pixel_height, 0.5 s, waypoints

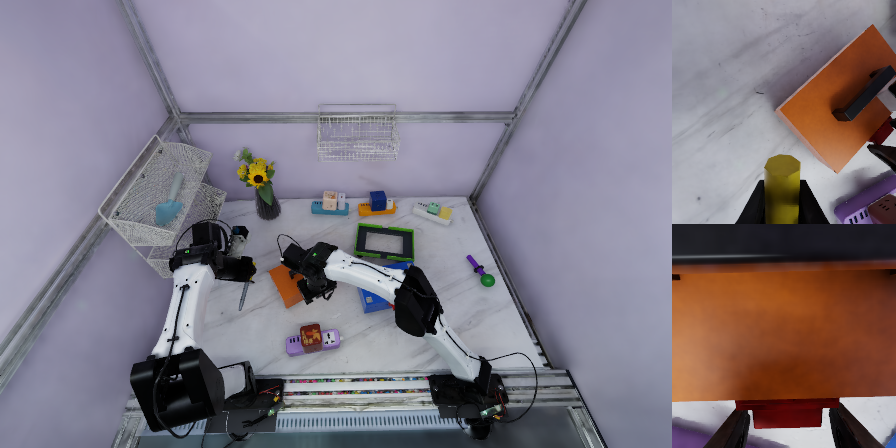R -61 810 393, -7 99 14, 85 -1 52, 56. L -251 699 410, 25 87 43, 96 -18 -20, 20. Camera 874, 0 77 64, 100 0 0

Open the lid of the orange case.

R316293064500500500478 L249270175500500500485
